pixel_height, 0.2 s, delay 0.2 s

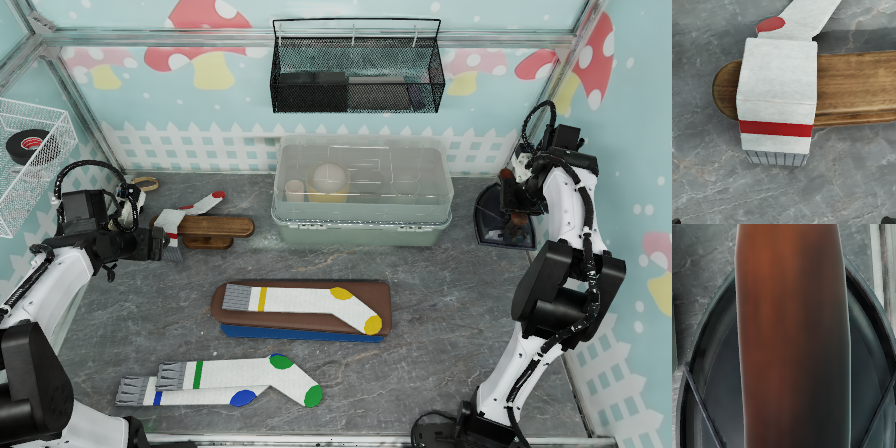R 403 680 577, 3 90 43, 100 1 -8, 27. L -398 716 502, 6 76 65, 100 0 -10, 83. Camera 871, 1 79 61, 100 -2 0

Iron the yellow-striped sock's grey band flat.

R510203185503500499473 L146239155500500500501
